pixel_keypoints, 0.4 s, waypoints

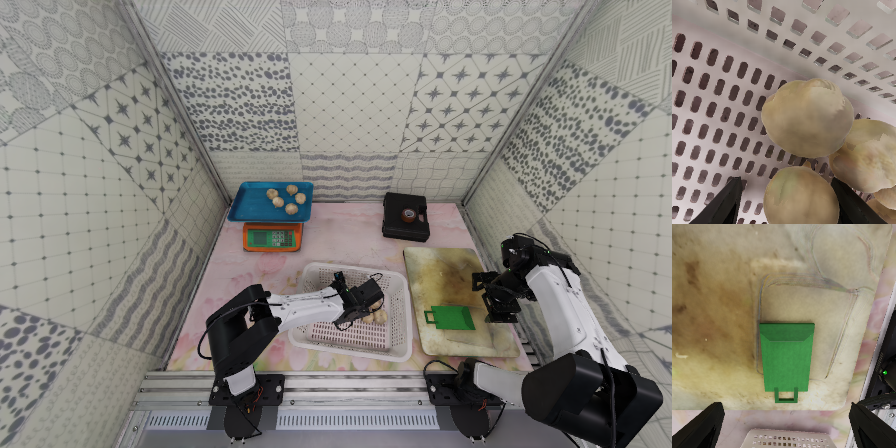R 428 233 657, 0 64 77, -1 77 -64, 90. L 48 287 758, 9 36 93, 95 -30 3, 66. Camera 799, 0 -63 -77

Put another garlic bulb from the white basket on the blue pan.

R670593500637590504654650495 L514626502527623498506632503
